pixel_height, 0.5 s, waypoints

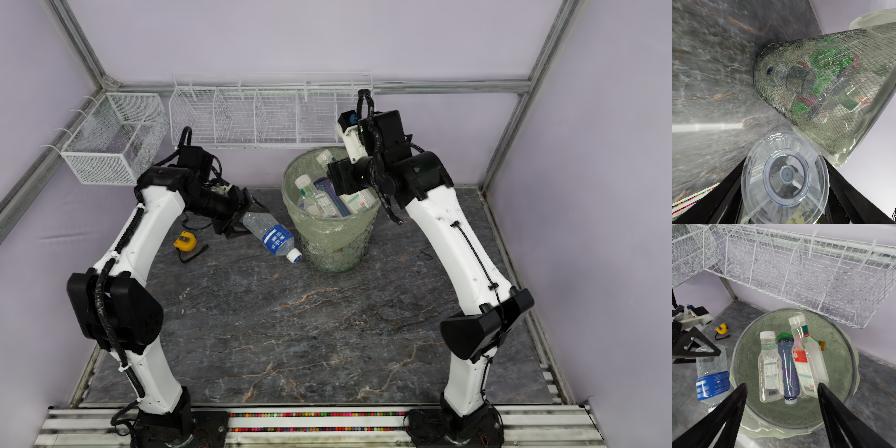R 18 502 551, -42 59 69, 86 4 50, 74. L -192 637 523, 67 71 21, 62 -69 37, 61. Camera 885, 0 78 62, 100 0 0

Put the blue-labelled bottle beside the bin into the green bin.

R346168382503503497501 L257219252503501499495
